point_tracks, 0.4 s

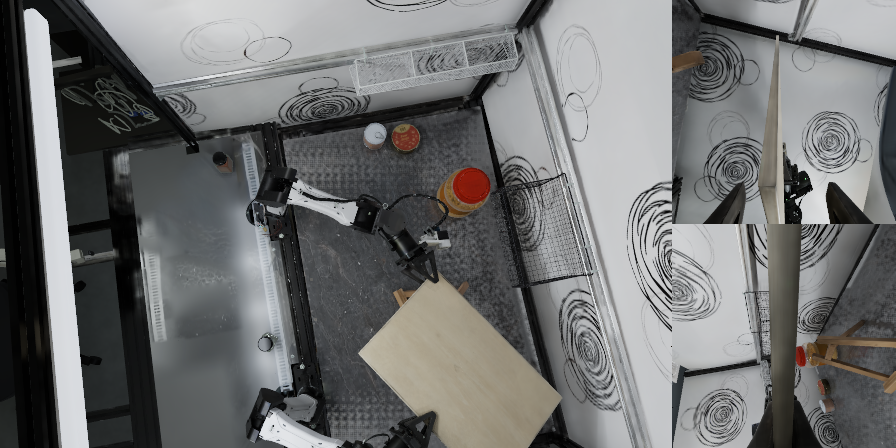R 220 454 1085, 74 -59 33, -19 28 94, 8. L 238 143 1172, 56 82 -15, 16 -28 -94, 55. Camera 1537, 0 -16 -99
0: (394.1, 455.0, 1.046)
1: (431.8, 417.2, 1.072)
2: (427.3, 415.8, 1.099)
10: (402.1, 241.5, 1.190)
11: (434.9, 277.7, 1.137)
12: (424.4, 282.6, 1.207)

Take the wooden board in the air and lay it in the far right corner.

0: (392.9, 454.6, 1.025)
1: (431.2, 418.3, 1.066)
2: (427.1, 417.7, 1.084)
10: (391.4, 225.4, 1.195)
11: (422.8, 261.3, 1.142)
12: (413.1, 266.9, 1.213)
